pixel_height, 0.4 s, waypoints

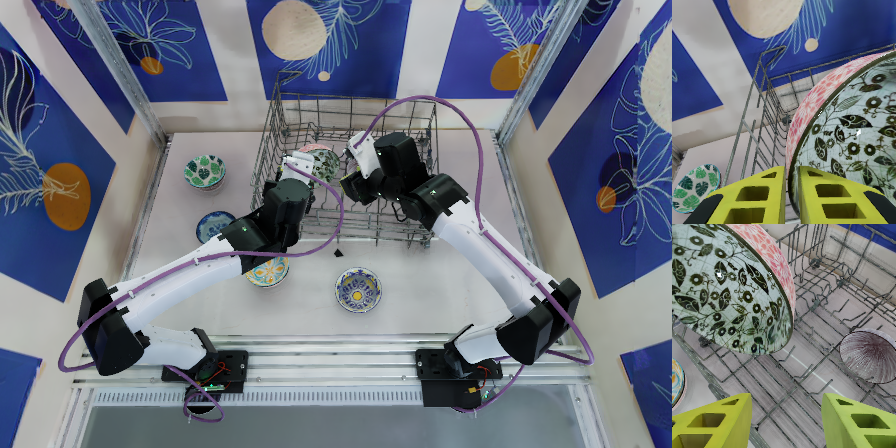R 31 642 500, -51 58 64, 76 -4 65, 35. L -105 629 505, -1 22 98, 95 30 -6, 4. Camera 960, -1 86 51, 100 1 0

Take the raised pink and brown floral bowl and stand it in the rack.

R339162313498503498505 L292172327499500501496
